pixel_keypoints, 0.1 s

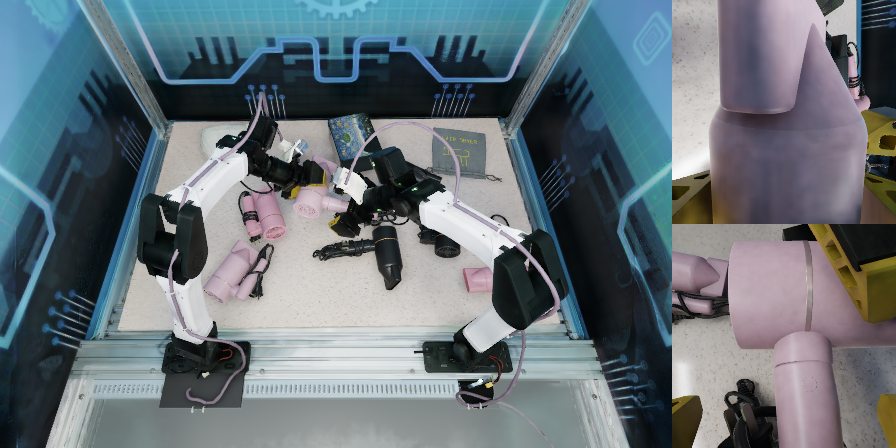R 8 -39 902, -73 11 67, 29 -84 45, 91. L -51 -88 936, 79 29 53, 60 -26 -76, 66. Camera 943, 0 -50 -87

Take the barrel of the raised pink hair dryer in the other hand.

R551463482504509483518449491 L437419498485441513475450481
